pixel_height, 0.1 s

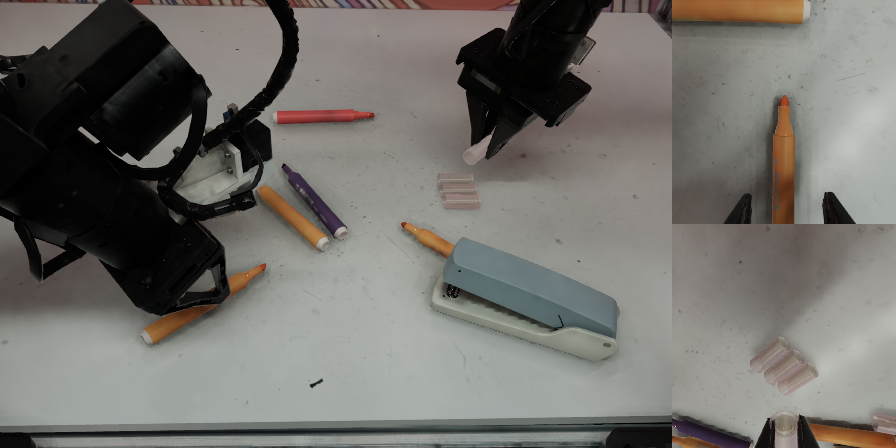R 156 334 440, -14 98 12, 71 18 -68, 14. L -99 366 296, 33 90 30, 67 0 -74, 37. Camera 411, 2 71 70, 100 -3 0

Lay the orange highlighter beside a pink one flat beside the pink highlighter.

R482127090505501505486 L202275045500500500501
